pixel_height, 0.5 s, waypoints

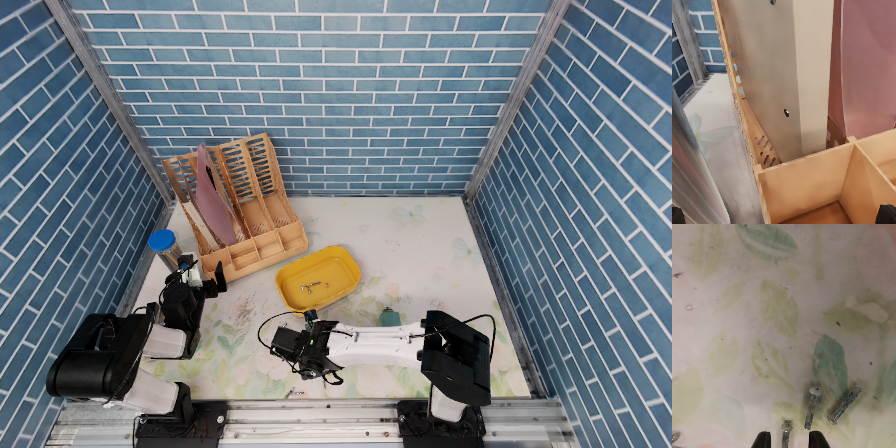R -33 845 242, -3 98 21, 96 -3 27, 21. L -378 783 480, -13 20 97, 99 3 13, 93. Camera 901, 0 77 63, 100 -1 0

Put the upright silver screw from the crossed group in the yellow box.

R324383037504514503501
